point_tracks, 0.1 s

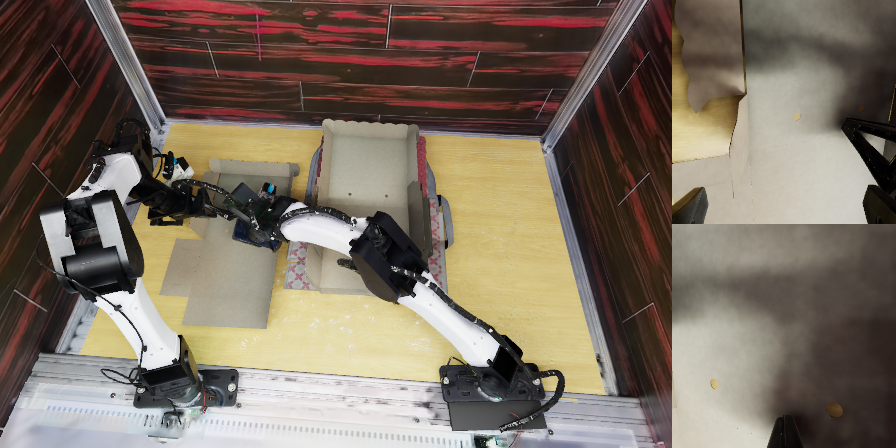R -212 26 1022, -40 14 91, 89 30 35, 0. L -328 -16 960, 37 36 86, 93 -17 -33, 89. Camera 889, -1 -54 -84
0: (261.8, 228.3, 0.913)
1: (246.4, 233.4, 1.018)
2: (254.1, 235.8, 1.025)
10: (156.8, 195.3, 0.857)
11: (214.5, 213.1, 0.942)
12: (176.0, 221.1, 0.978)

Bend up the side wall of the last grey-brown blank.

0: (262.5, 230.3, 0.919)
1: (247.3, 235.7, 1.024)
2: (255.1, 238.0, 1.031)
10: (156.5, 204.7, 0.864)
11: (208.0, 224.2, 0.963)
12: (165.9, 226.7, 0.984)
